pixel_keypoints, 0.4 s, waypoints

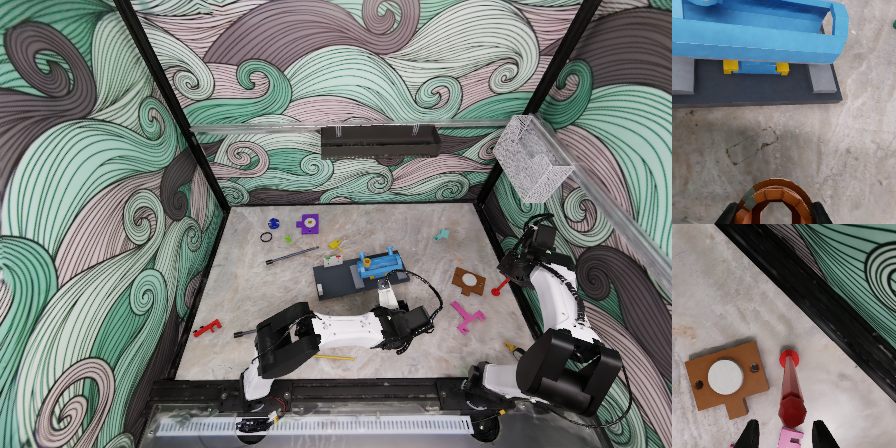R 535 150 818, 33 29 90, 71 55 -44, 30. L 172 251 846, 15 -15 98, 95 -25 -19, 41. Camera 905, -2 -64 -77

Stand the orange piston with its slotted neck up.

R690568495670566497689584490 L558659516558628522542631510
